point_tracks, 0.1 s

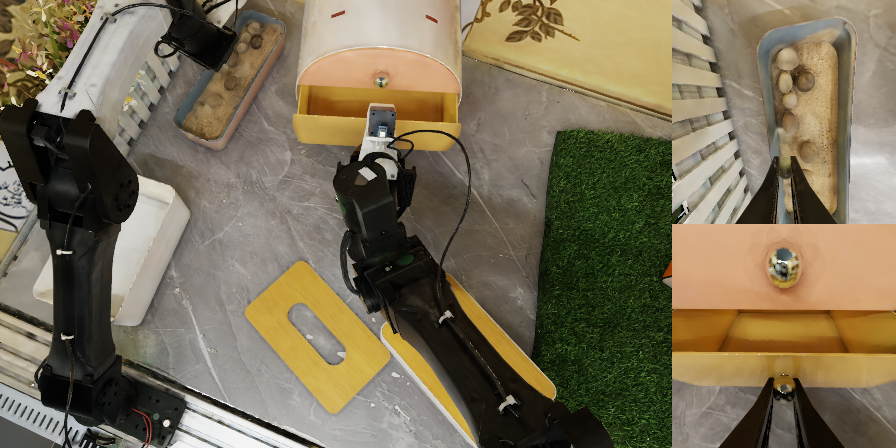R 57 -113 675, 7 -76 65, 100 6 -3, 21. L -200 -277 785, 5 3 100, 85 52 -5, 11. Camera 742, -1 -29 -96
0: (374.3, 206.8, 0.597)
1: (361.1, 144.2, 0.676)
2: (390.2, 145.9, 0.674)
10: (189.9, 24.9, 0.665)
11: (223.3, 61.9, 0.784)
12: (207.7, 52.5, 0.786)

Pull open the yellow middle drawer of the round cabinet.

0: (372.7, 234.0, 0.582)
1: (361.9, 168.7, 0.664)
2: (388.2, 170.4, 0.662)
10: (186.2, 19.5, 0.633)
11: (221.3, 58.6, 0.751)
12: (207.8, 49.7, 0.753)
